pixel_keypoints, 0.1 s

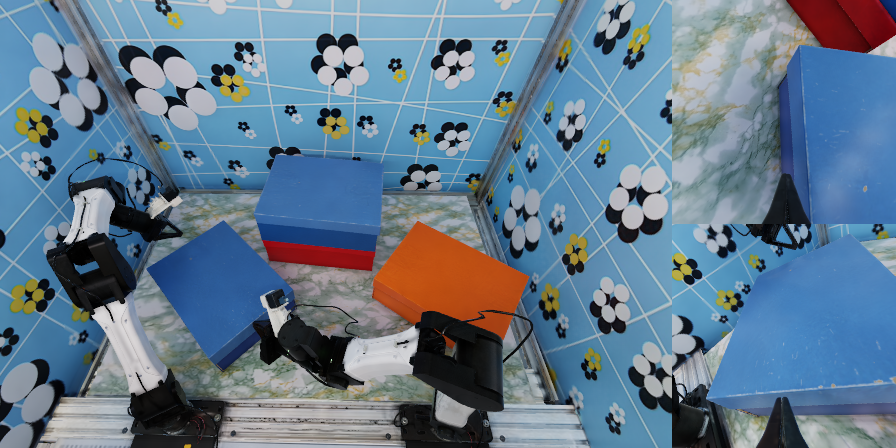R -182 237 747, -80 -16 58, 60 -26 75, 0. L -457 27 925, 58 32 75, 65 38 -66, 0. Camera 873, -1 -64 -77

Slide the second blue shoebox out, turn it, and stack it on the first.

R461689539420661529427655529 L302498516346519515342513520
